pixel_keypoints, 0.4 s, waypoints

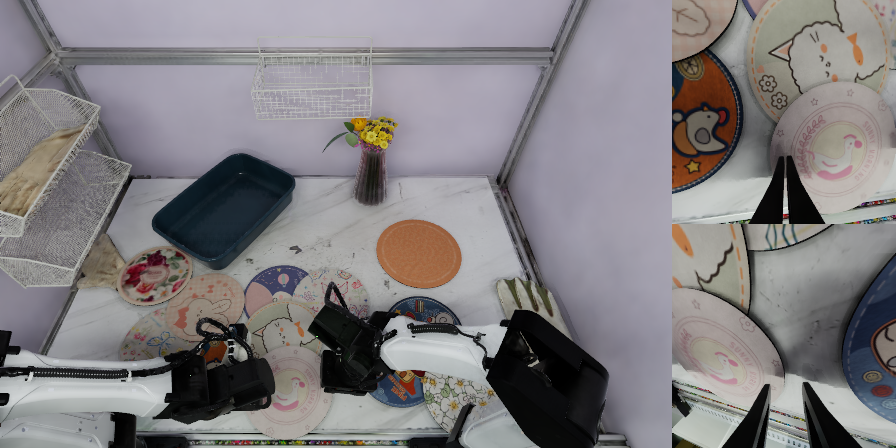R 1 319 771, -27 62 73, 96 17 20, 30. L -170 318 768, 13 29 95, 99 -7 -12, 0. Camera 824, 0 -64 -76

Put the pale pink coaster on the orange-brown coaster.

R519712517490742516512746514 L391758522418745519409746518
